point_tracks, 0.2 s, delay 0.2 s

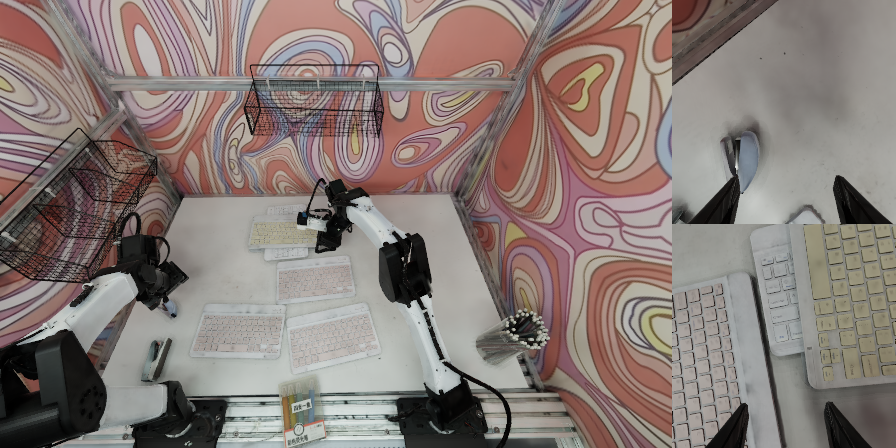R -54 65 892, -51 55 66, 9 -73 68, 57. L -474 177 768, -26 30 92, 63 -67 39, 69. Camera 797, 0 -63 -78
0: (338.5, 223.5, 0.813)
1: (318.1, 253.1, 0.866)
2: (321.1, 235.0, 0.918)
10: (153.3, 282.3, 0.658)
11: (181.9, 274.9, 0.786)
12: (154.5, 298.8, 0.751)

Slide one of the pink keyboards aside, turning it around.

0: (337.4, 234.0, 0.824)
1: (322.9, 265.9, 0.876)
2: (321.4, 246.9, 0.927)
10: (153.5, 297.0, 0.671)
11: (176.4, 291.8, 0.797)
12: (148.1, 317.2, 0.749)
